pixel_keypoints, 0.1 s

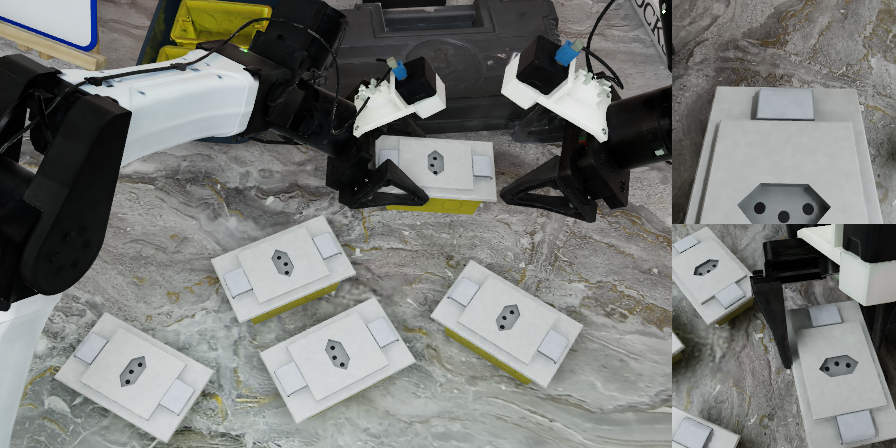R 166 -55 715, -74 19 64, 25 -81 53, 65. L 83 -62 835, 84 35 42, -5 82 -57, 77. Camera 746, 1 -54 -84

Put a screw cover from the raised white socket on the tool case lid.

R768324499640451491641349488 L459312425566416443566348415
